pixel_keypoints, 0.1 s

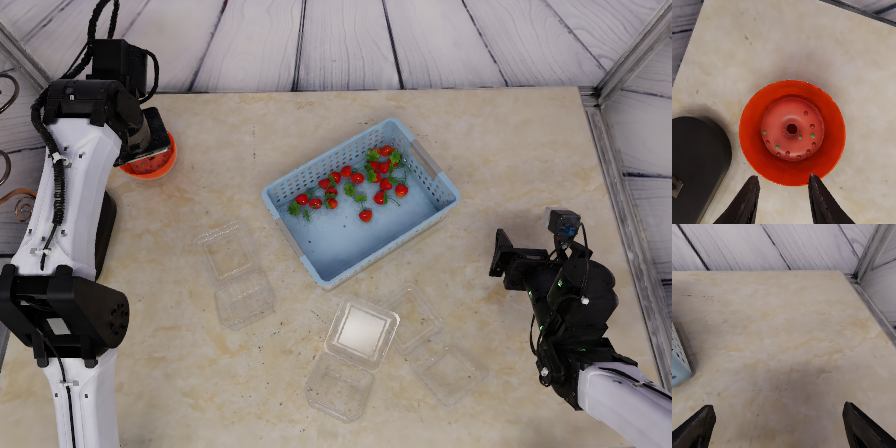R 320 23 711, 8 -66 74, 100 5 -6, 87. L -343 -135 747, -30 3 95, 89 -36 29, 35. Camera 761, 0 -37 -93

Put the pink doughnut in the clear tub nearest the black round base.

L293362515318380511290394513
